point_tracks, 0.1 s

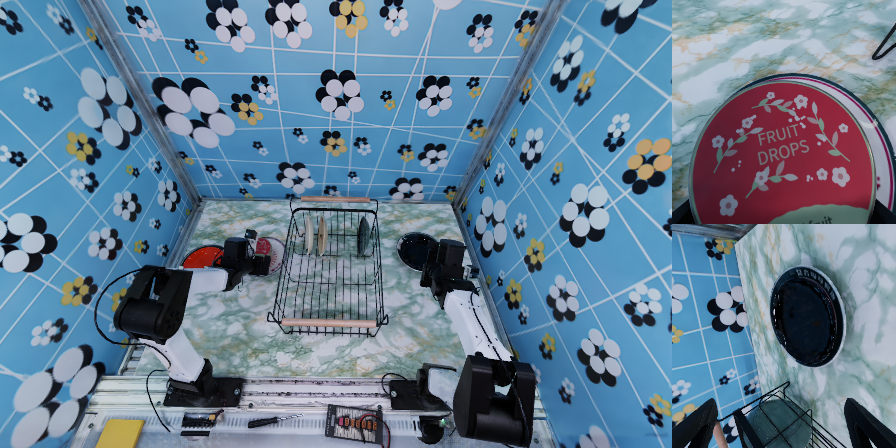R 299 110 870, 12 -18 98, -12 97 19, 92. L -288 125 1002, 11 -10 99, 99 14 -9, 92. Camera 901, 1 -63 -77
0: (440.6, 272.3, 0.753)
1: (434.2, 241.8, 0.860)
2: (427.7, 275.6, 0.881)
10: (241.9, 266.9, 0.883)
11: (271.6, 260.8, 0.997)
12: (241.8, 256.1, 1.007)

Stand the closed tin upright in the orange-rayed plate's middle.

0: (440.6, 272.3, 0.753)
1: (434.3, 241.7, 0.860)
2: (427.6, 275.7, 0.881)
10: (245.8, 271.2, 0.896)
11: (269.5, 263.9, 1.011)
12: (250.9, 261.0, 1.019)
